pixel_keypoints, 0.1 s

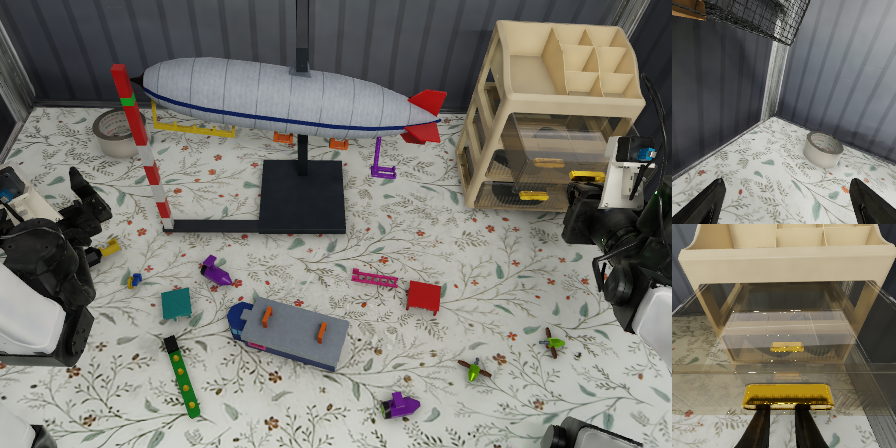R 347 -47 716, -2 -55 84, 100 4 6, 15. L -411 -47 712, -47 -72 51, 88 -45 17, 88. Camera 696, 5 -63 -78

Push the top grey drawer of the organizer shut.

R783480513734407506756408505 L226545500
